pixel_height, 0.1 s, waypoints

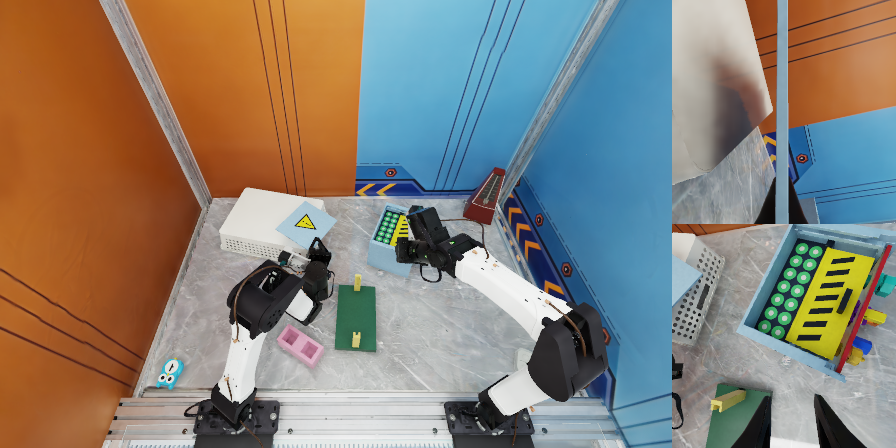R 188 712 502, -19 79 59, 98 18 8, 34. L -63 783 584, -6 1 100, 25 -97 3, 4. Camera 900, 0 77 64, 100 0 0

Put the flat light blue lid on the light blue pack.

R397249215512478510501 L316237176519518514496
